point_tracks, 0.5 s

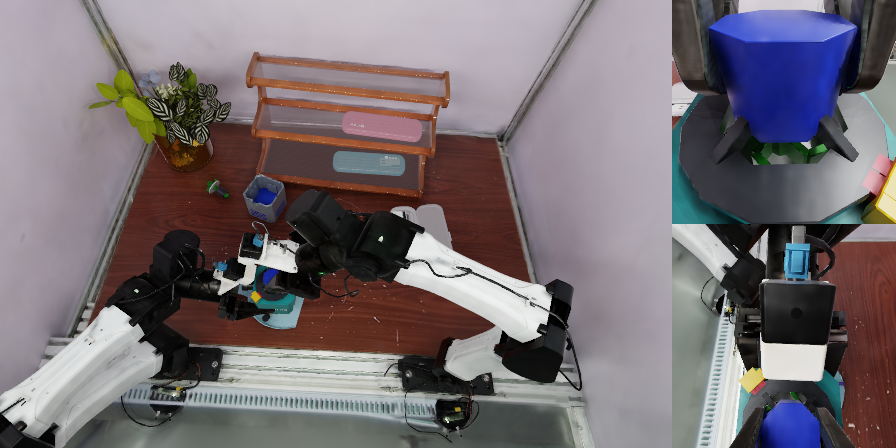R -110 94 640, -72 35 60, 2 -85 53, 30. L -128 137 713, 95 19 23, -5 85 -52, 58. Camera 883, 2 -51 -86
0: (321.1, 257.5, 0.569)
1: (271.4, 291.3, 0.627)
2: (274.6, 264.9, 0.654)
10: (206.1, 285.0, 0.686)
11: (267.1, 314.2, 0.693)
12: (272.8, 275.9, 0.733)

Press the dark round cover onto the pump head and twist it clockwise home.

0: (321.5, 257.8, 0.571)
1: (272.6, 282.5, 0.638)
2: (274.0, 271.9, 0.648)
10: (206.4, 285.2, 0.687)
11: (269.0, 303.2, 0.707)
12: (271.4, 284.8, 0.726)
